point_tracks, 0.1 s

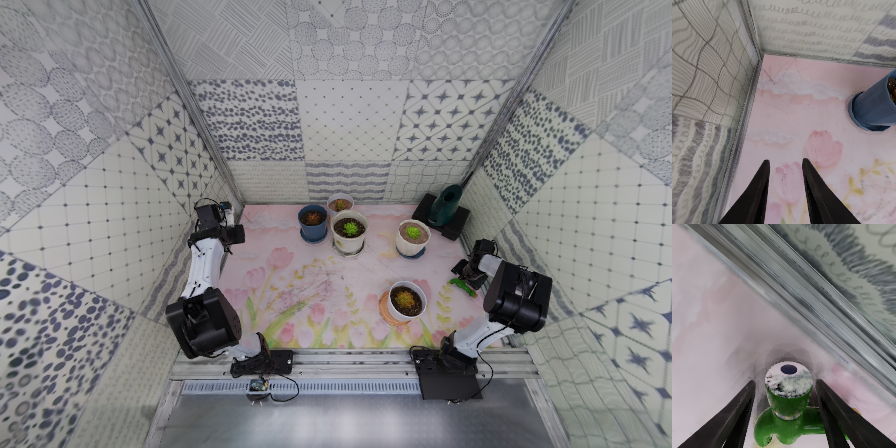R 539 227 922, 24 43 87, 64 60 -48, 60. L -376 37 837, -8 -3 100, 99 -11 7, 36. Camera 887, 0 -62 -78
0: (473.3, 270.9, 0.817)
1: (456.0, 271.3, 0.941)
2: (473.7, 285.1, 0.902)
10: (223.6, 236.3, 0.717)
11: (244.7, 232.8, 0.839)
12: (229.7, 234.5, 0.835)

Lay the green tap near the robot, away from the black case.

0: (472.5, 271.6, 0.820)
1: (456.0, 272.3, 0.942)
2: (472.6, 285.2, 0.906)
10: (223.6, 236.3, 0.717)
11: (244.6, 232.8, 0.839)
12: (229.7, 234.5, 0.835)
